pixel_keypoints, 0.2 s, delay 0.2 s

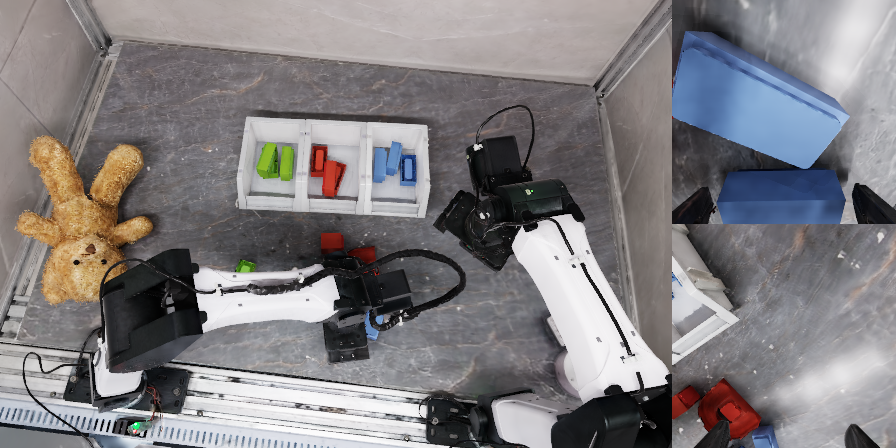R 213 20 777, -2 16 99, 79 60 -8, 70. L 11 185 849, -2 40 92, 12 91 -40, 88. Camera 878, 2 -39 -92

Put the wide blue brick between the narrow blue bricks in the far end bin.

R692597412635583424690593431 L506632509507684518501626499
